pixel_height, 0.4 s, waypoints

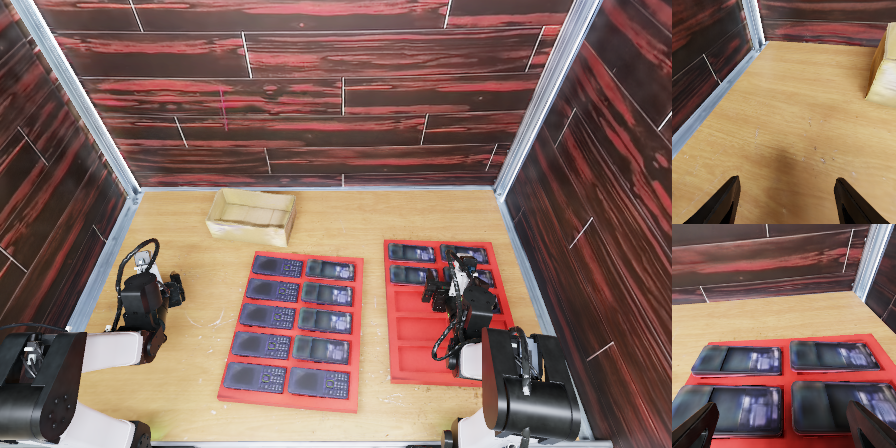R 260 783 480, 2 28 96, 100 6 -4, 89. L -437 799 484, -32 43 85, 95 8 31, 65. Camera 879, -1 77 63, 100 1 0

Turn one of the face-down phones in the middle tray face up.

L204300079486574515499
